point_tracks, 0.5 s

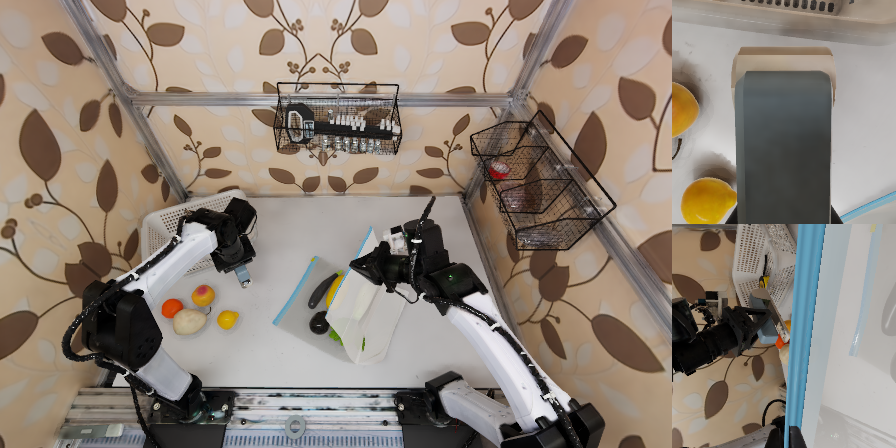R 45 94 690, -79 1 62, 44 72 54, 3. L -278 111 847, -14 44 89, 86 -40 33, 31. Camera 882, -1 -63 -78
0: (404.0, 269.0, 0.616)
1: (353.7, 261.5, 0.684)
2: (357.7, 267.9, 0.697)
10: (230.3, 247.7, 0.740)
11: (246.2, 259.3, 0.855)
12: (228.9, 267.2, 0.839)

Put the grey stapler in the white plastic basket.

0: (373.9, 258.9, 0.642)
1: (335.0, 260.5, 0.728)
2: (340.0, 265.9, 0.735)
10: (217.3, 222.2, 0.724)
11: (235.1, 234.4, 0.841)
12: (219.1, 241.7, 0.828)
